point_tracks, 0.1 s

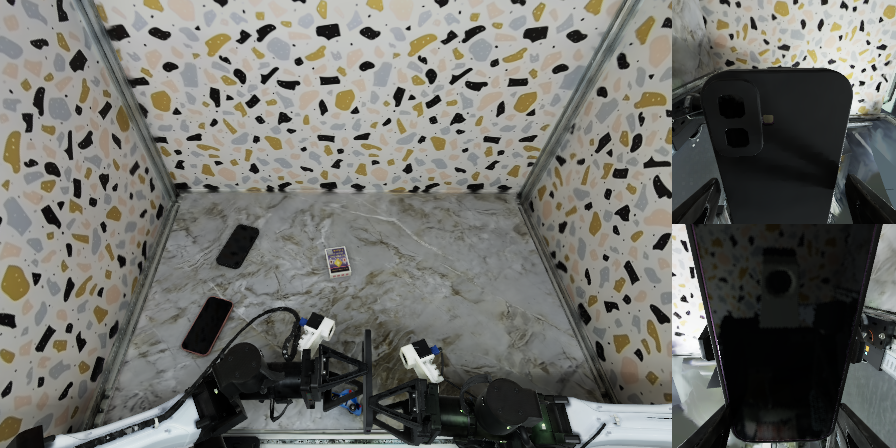R 63 290 583, -100 -5 8, 3 66 75, 74. L 36 254 614, 100 -3 -3, -5 -66 -75, 85. Camera 889, 1 -65 -76
0: (455.1, 416.7, 0.573)
1: (378.1, 400.6, 0.548)
2: (375.1, 417.6, 0.619)
10: (285.4, 380.1, 0.618)
11: (358.0, 366.9, 0.574)
12: (358.1, 389.4, 0.653)

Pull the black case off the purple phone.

0: (455.1, 416.7, 0.573)
1: (378.0, 401.7, 0.552)
2: (375.3, 416.7, 0.615)
10: (285.1, 380.4, 0.619)
11: (357.7, 367.1, 0.575)
12: (357.6, 389.7, 0.654)
